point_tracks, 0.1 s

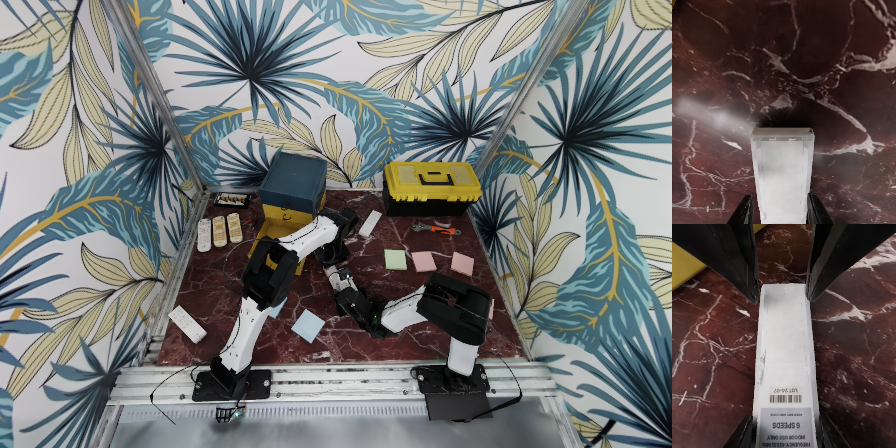R 18 222 943, -37 -24 90, 90 -32 28, 40. L -17 140 959, -5 60 80, 90 -32 29, 32. Camera 901, 5 -60 -80
0: (356.8, 308.0, 0.835)
1: (333.4, 293.3, 0.935)
2: (349.3, 286.5, 0.952)
10: (332.4, 246.2, 0.863)
11: (337.9, 262.1, 0.967)
12: (324.2, 267.6, 0.952)

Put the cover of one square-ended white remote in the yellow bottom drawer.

0: (356.8, 308.4, 0.836)
1: (339.0, 291.7, 0.942)
2: (344.4, 289.4, 0.947)
10: (331.8, 246.8, 0.862)
11: (336.9, 263.0, 0.965)
12: (323.5, 268.4, 0.950)
